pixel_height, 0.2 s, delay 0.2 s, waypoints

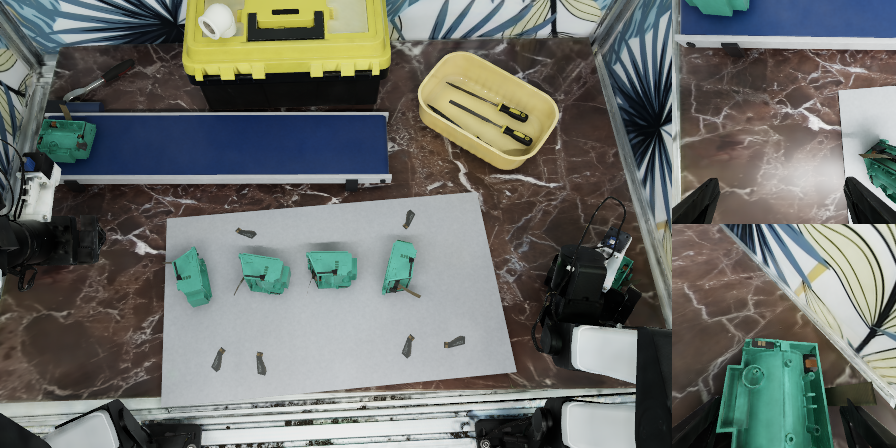R 439 841 263, 65 56 51, 73 -28 -63, 86. L -392 728 288, 1 91 42, 100 -1 1, 93. Camera 871, 0 92 39, 100 0 0

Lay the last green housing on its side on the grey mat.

R598274028500496501488 L068237144500499500499
